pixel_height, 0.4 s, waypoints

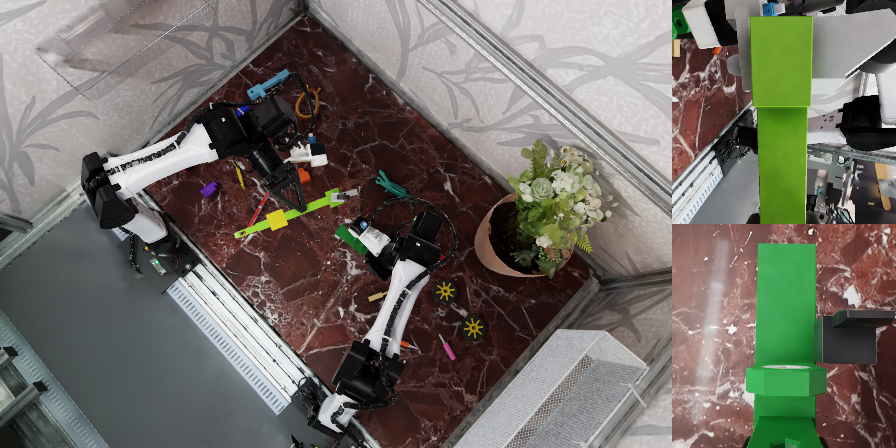R 80 1055 159, -45 87 21, 63 14 77, 24. L -74 876 228, 58 32 -75, 20 -95 -24, 18. Camera 1166, 0 98 21, 100 0 0

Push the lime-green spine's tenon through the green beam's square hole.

R366252127505494505476 L301219277534512462482
